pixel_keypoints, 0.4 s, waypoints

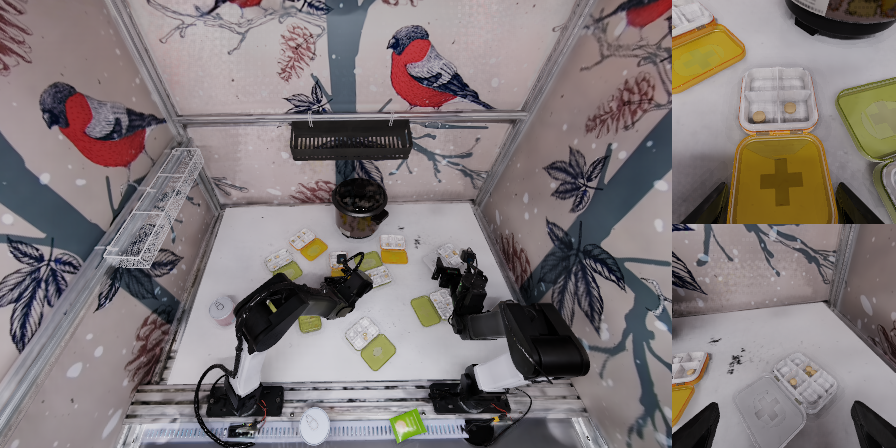R 390 129 908, 18 -58 80, 98 14 -12, 91. L 22 193 970, -3 -19 98, 100 -5 2, 71. Camera 887, -1 -65 -76

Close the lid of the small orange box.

R623600500 L510595486519580491496586488
